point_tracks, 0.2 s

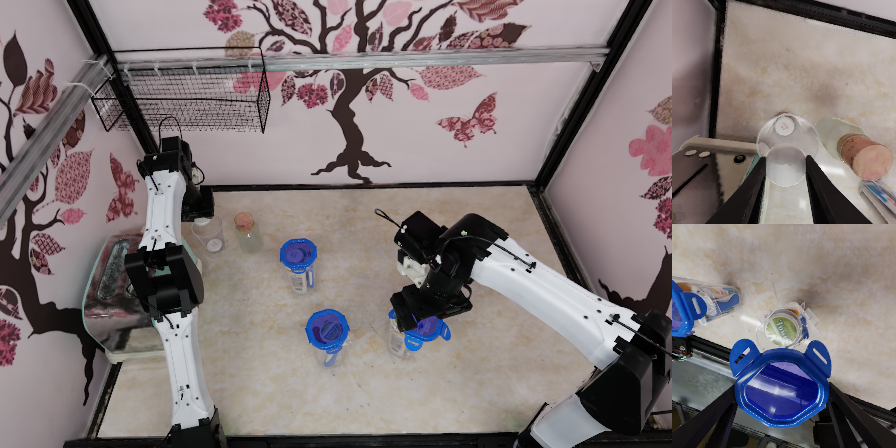R 163 182 737, -11 66 74, 93 -19 32, 86. L -345 -19 993, -3 39 92, 98 -17 11, 39. Camera 882, -2 -64 -77
0: (441.7, 285.0, 0.648)
1: (397.3, 327.2, 0.720)
2: (445.1, 312.2, 0.754)
10: (186.2, 194.9, 0.883)
11: (213.0, 214.5, 0.996)
12: (189.4, 218.4, 0.990)

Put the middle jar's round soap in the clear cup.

0: (441.7, 285.0, 0.648)
1: (399.9, 326.4, 0.722)
2: (442.8, 312.9, 0.752)
10: (186.2, 195.0, 0.883)
11: (211.9, 214.8, 0.996)
12: (190.7, 218.3, 0.991)
